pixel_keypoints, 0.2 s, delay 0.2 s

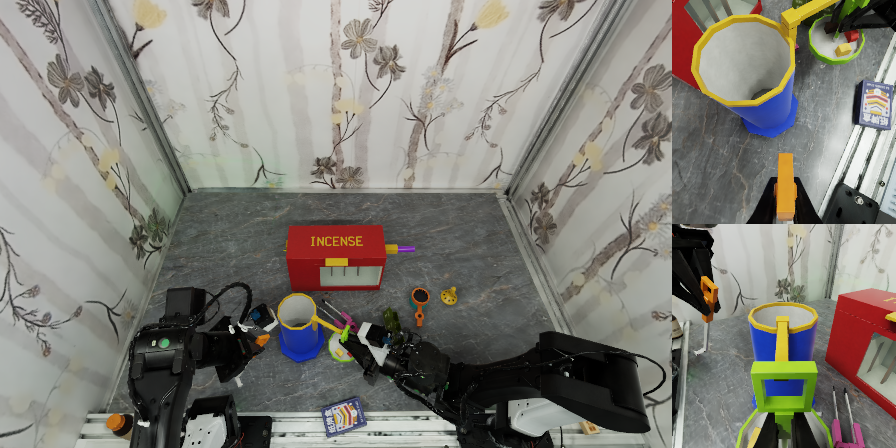R 23 255 749, -87 -30 38, 48 -68 56, 10. L -164 255 710, 52 27 81, 48 69 -54, 13. Camera 891, 1 -63 -77

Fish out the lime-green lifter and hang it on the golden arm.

R555707505502677506506663501 L374686500423690505419677495
